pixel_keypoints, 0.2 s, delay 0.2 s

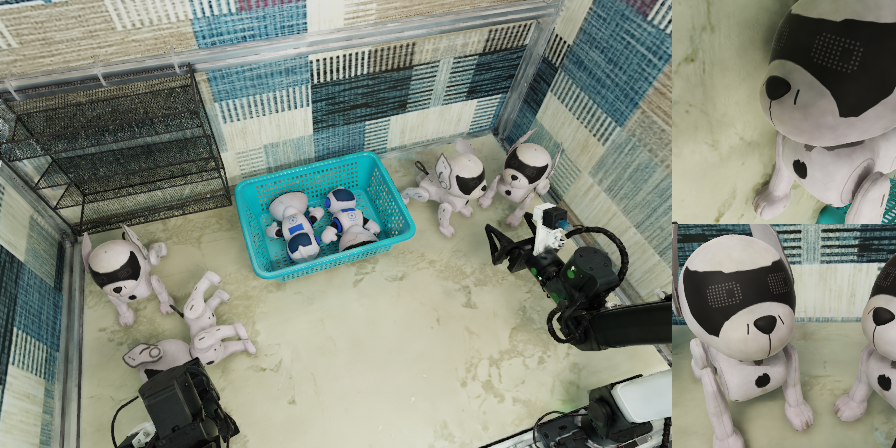R 353 0 837, -35 -71 60, 94 -25 25, 92. L -222 273 679, -26 -4 96, -43 -89 -15, 91. Camera 823, 1 -57 -82

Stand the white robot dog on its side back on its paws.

R712569500 L361812487343700471379779497
